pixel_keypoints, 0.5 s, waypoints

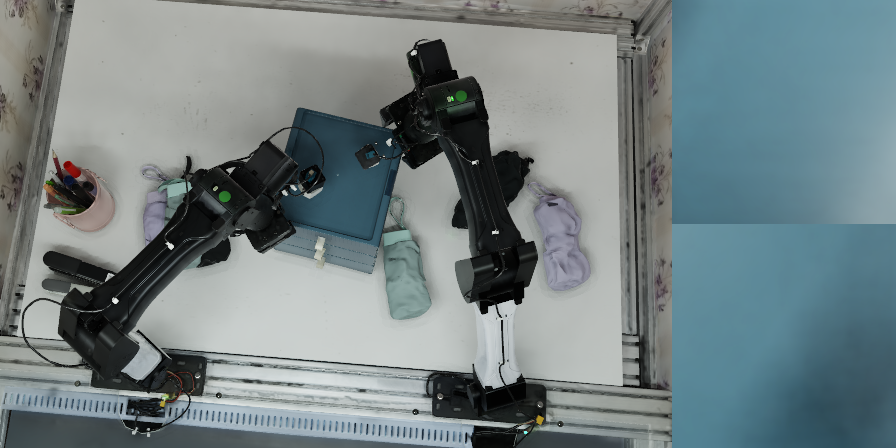R 104 -140 1333, -31 14 94, -51 -86 -4, 57. L -101 -8 1307, 22 12 97, 50 83 -22, 57. Camera 1455, 0 -26 -97

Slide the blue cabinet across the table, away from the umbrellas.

R564388497550454492524403497 L411542484448572487421522485
